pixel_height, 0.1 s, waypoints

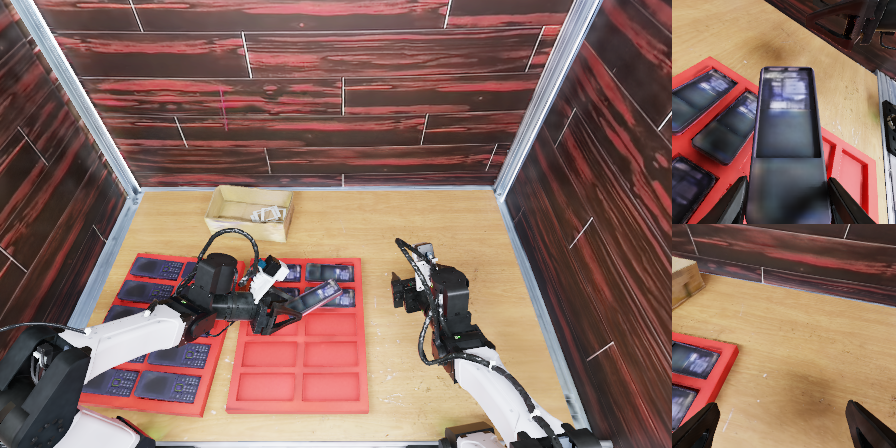R 168 728 453, -15 42 89, 98 -8 20, 88. L -103 754 383, 87 46 18, 38 -38 -84, 53. Camera 879, -1 77 63, 100 1 0

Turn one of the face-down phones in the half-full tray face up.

R406275160520477460501 L287299161456479464459
